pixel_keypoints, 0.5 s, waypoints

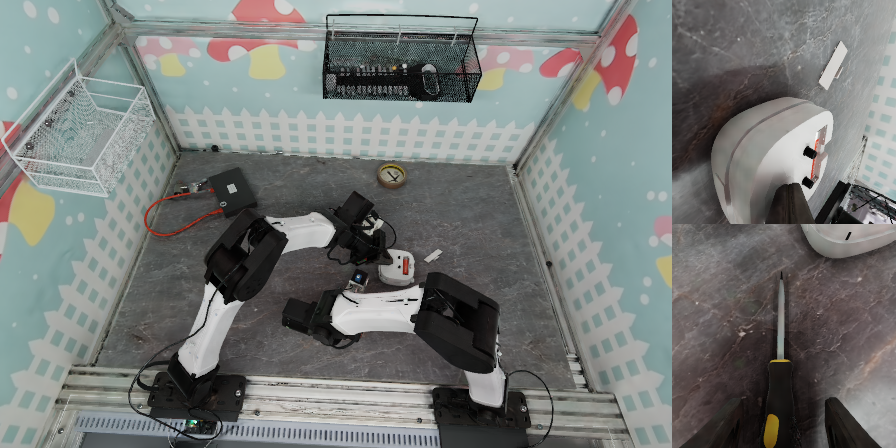R 36 214 878, 25 3 97, 90 37 -25, 50. L 136 95 940, 73 46 50, 67 -36 -65, 2. Camera 875, 2 -57 -82

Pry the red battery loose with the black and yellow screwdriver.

R502651517502626513524643516 L517534514551563515541568518
